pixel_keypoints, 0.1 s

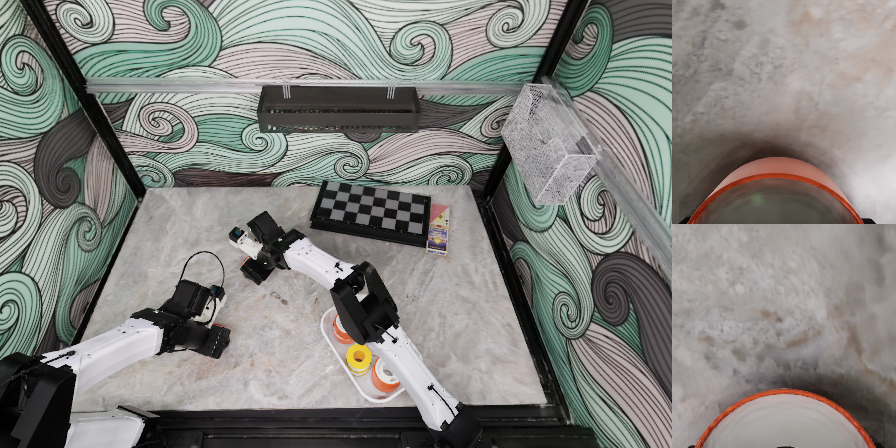R -227 117 1036, -53 30 80, 48 -67 57, 67. L -299 278 899, 10 37 93, 95 23 -19, 67. Camera 888, 1 -64 -77

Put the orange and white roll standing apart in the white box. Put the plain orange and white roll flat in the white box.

R437538464411569469429538466 L347650451387665458357651457
